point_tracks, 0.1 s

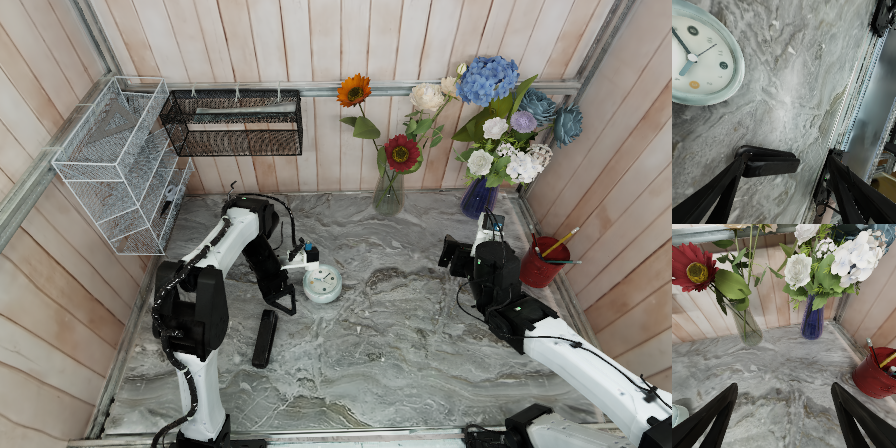R 295 41 813, 9 -51 85, 99 14 -2, 94. L -114 174 850, 38 82 43, 30 33 -89, 87. Camera 883, -1 -64 -77
0: (483.1, 277.2, 0.711)
1: (444.0, 239.0, 0.815)
2: (495.4, 246.3, 0.812)
10: (262.6, 259.3, 0.797)
11: (291.4, 312.3, 0.802)
12: (282.7, 288.3, 0.897)

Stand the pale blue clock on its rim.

0: (483.1, 277.1, 0.711)
1: (444.0, 238.9, 0.815)
2: (495.5, 246.3, 0.812)
10: (278.7, 253.9, 0.805)
11: (296.2, 310.0, 0.818)
12: (295.0, 279.9, 0.912)
